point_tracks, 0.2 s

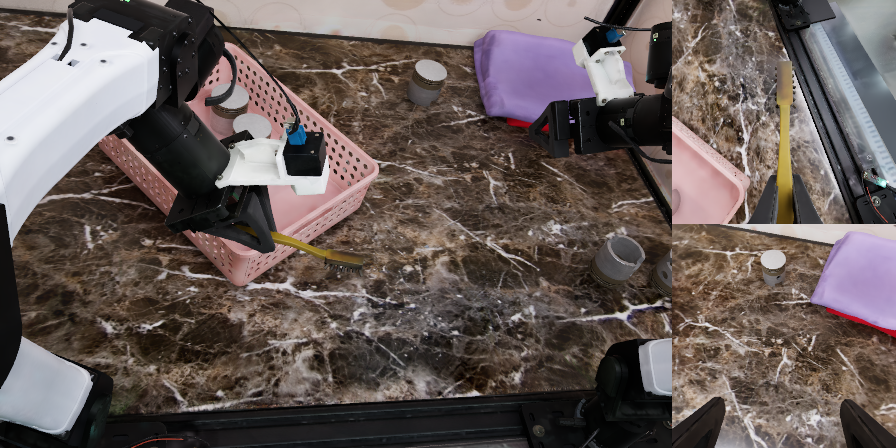R 302 -128 870, -35 -9 93, 93 -16 33, 83. L -70 12 641, 51 63 58, -15 74 -66, 10. Camera 703, 19 -63 -76
0: (635.5, 121.5, 0.758)
1: (532.6, 131.1, 0.853)
2: (596.3, 122.6, 0.887)
10: (183.8, 150.3, 0.571)
11: (260.0, 248.0, 0.631)
12: (266.9, 225.1, 0.651)

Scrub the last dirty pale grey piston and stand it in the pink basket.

0: (639.2, 122.2, 0.749)
1: (531.8, 133.6, 0.839)
2: (593.2, 122.9, 0.879)
10: (183.9, 150.1, 0.571)
11: (261.2, 244.1, 0.634)
12: (265.8, 228.8, 0.648)
